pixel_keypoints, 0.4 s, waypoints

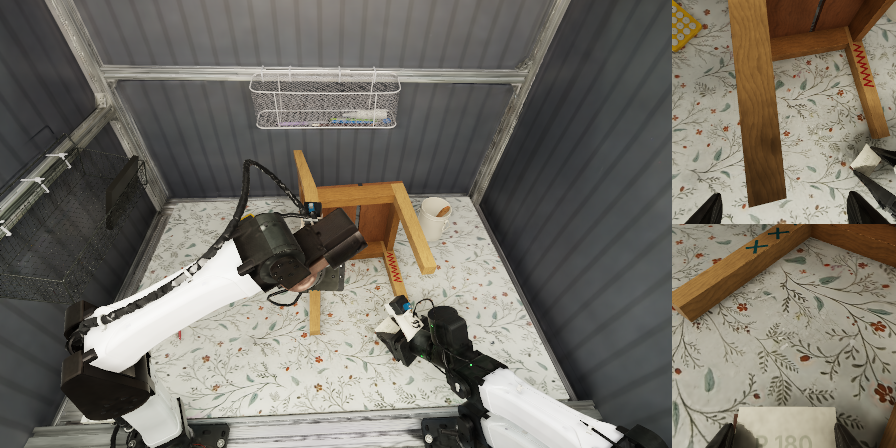R 128 255 772, -60 -7 80, 72 -48 50, 54. L -40 87 611, 7 13 99, 100 4 -7, 70. Camera 805, 2 -68 -73

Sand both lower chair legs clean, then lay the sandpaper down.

R568652526522633525540610517 L472565537500568537452569521
